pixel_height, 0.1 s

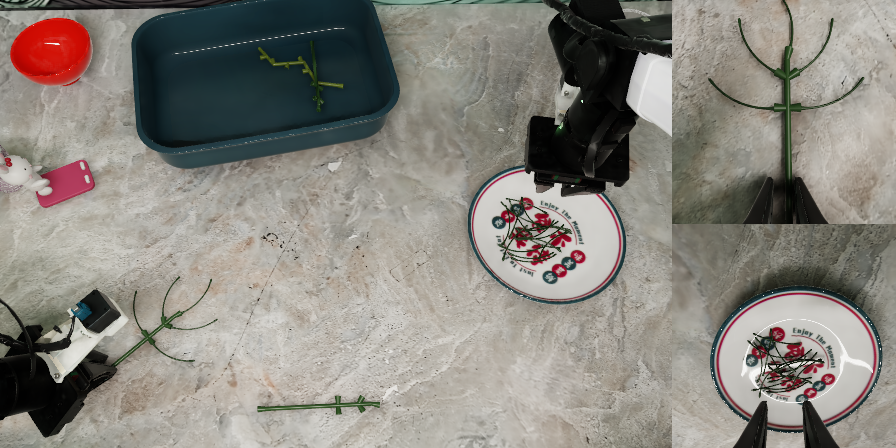R 248 617 362, 2 100 7, 98 -1 -18, 27. L -283 702 170, 39 85 35, 67 0 -74, 17. Camera 716, -1 89 45, 100 1 0

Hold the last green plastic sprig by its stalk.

R554185099500500500499 L102373007499500500483
